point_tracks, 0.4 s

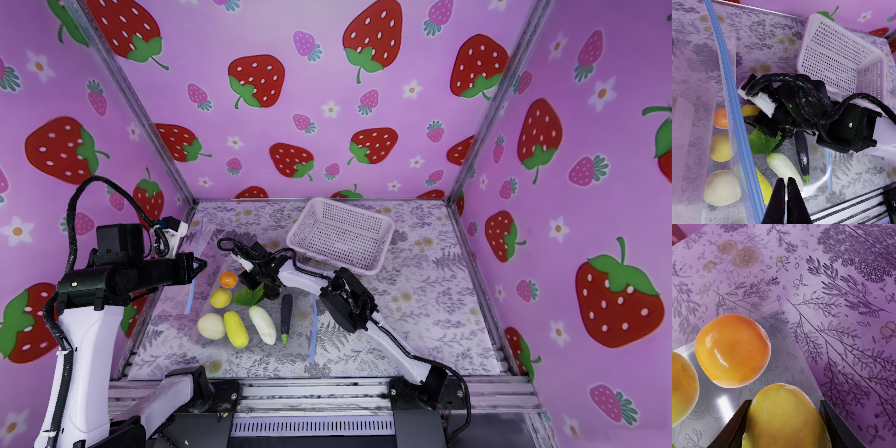R -308 182 966, -64 25 73, 52 -55 65, 49. L -327 99 669, 35 -1 94, 93 -12 -35, 3. Camera 900, 0 -63 -78
0: (263.4, 271.7, 0.879)
1: (240.7, 282.7, 0.943)
2: (255.0, 269.5, 0.988)
10: (153.4, 273.3, 0.557)
11: (204.9, 264.3, 0.665)
12: (197.8, 265.0, 0.673)

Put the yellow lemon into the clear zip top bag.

0: (263.5, 273.4, 0.883)
1: (238.5, 287.1, 0.939)
2: (255.8, 270.5, 0.996)
10: (153.4, 273.3, 0.557)
11: (204.5, 264.3, 0.666)
12: (198.2, 264.8, 0.673)
